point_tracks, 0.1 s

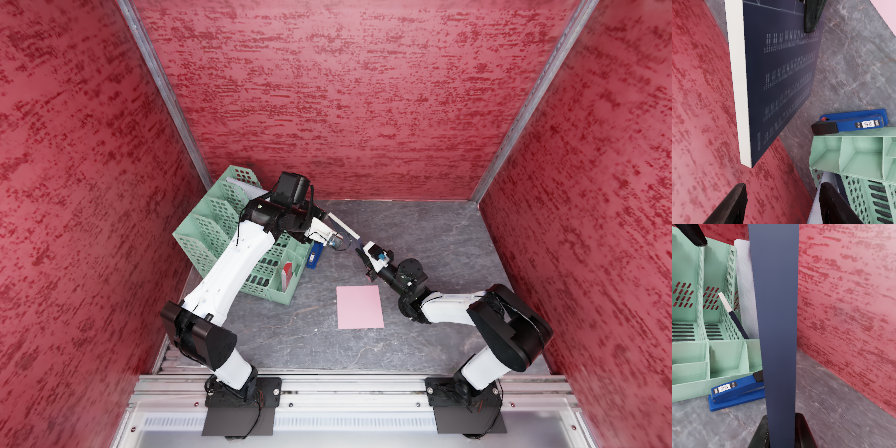R 79 81 845, -67 -56 48, 71 -68 19, 10. L -46 0 771, 42 8 90, -49 86 15, 45. Camera 894, 1 -64 -77
0: (390.8, 275.1, 0.788)
1: (357.9, 253.4, 0.842)
2: (364.6, 246.6, 0.848)
10: (296.4, 220.0, 0.662)
11: (314.3, 233.8, 0.776)
12: (325.3, 214.1, 0.766)

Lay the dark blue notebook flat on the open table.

0: (388.1, 275.6, 0.802)
1: (360.5, 250.2, 0.864)
2: (365.3, 247.8, 0.873)
10: (274.6, 219.1, 0.682)
11: (291.4, 234.3, 0.796)
12: (300.5, 214.1, 0.794)
